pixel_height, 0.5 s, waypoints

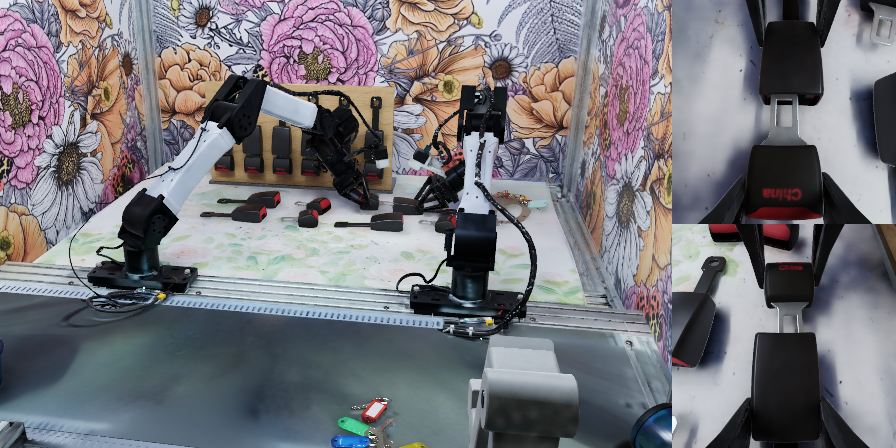R 200 572 1523, -79 62 6, 7 0 100, 47. L 71 564 1536, 59 81 -3, -6 1 -100, 50. Camera 595, 0 38 93, 100 0 0

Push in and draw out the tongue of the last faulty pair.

R416200034500499503456 L377197039500504492459
